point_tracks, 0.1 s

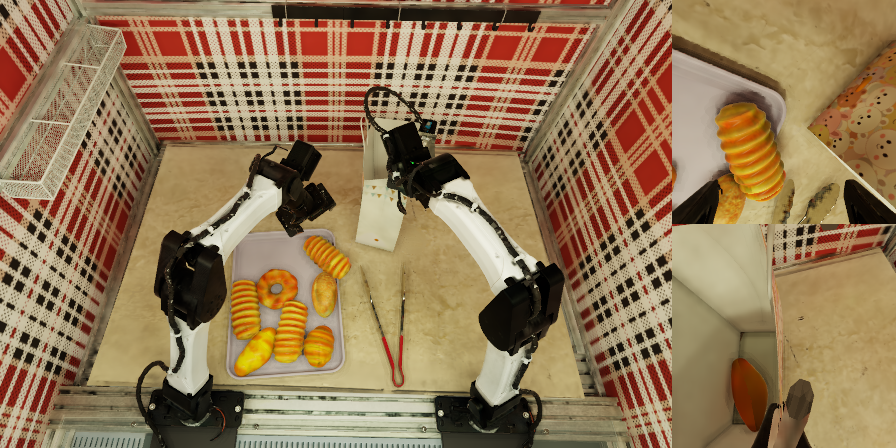R 174 -108 906, 20 -18 96, 95 26 -15, 2. L -52 -15 987, 27 30 91, 81 -58 -5, 82. Camera 970, 1 -53 -85
0: (414.0, 179.0, 0.791)
1: (409.9, 173.8, 0.908)
2: (419.7, 176.2, 0.905)
10: (296.2, 200.0, 0.877)
11: (331.5, 205.4, 0.984)
12: (297.3, 230.0, 0.989)

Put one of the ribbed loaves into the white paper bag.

0: (414.0, 178.9, 0.791)
1: (410.4, 173.8, 0.908)
2: (419.3, 176.0, 0.905)
10: (299.4, 205.7, 0.905)
11: (328.7, 217.3, 1.017)
12: (295.7, 242.6, 1.001)
